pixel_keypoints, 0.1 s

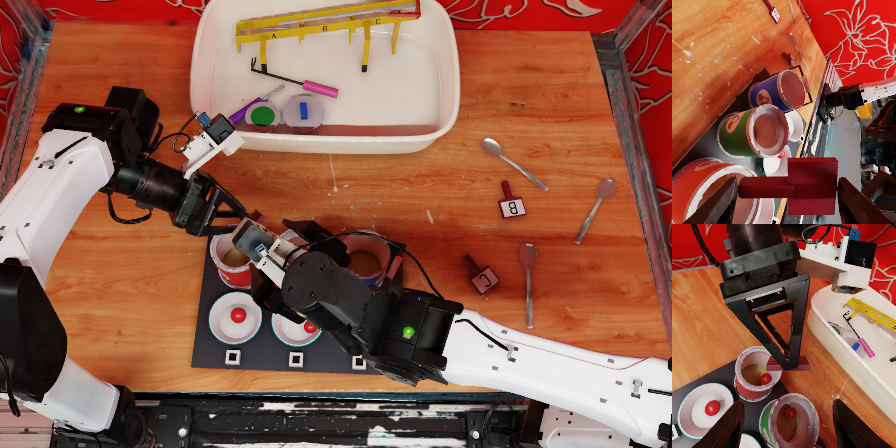R -80 30 683, -59 -42 69, 62 -79 4, 62. L -130 -9 738, 83 34 44, 37 27 -89, 67. Camera 860, 3 -37 -93

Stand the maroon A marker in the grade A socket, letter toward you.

R492608500419571500457499500 L321442499409498524402486474
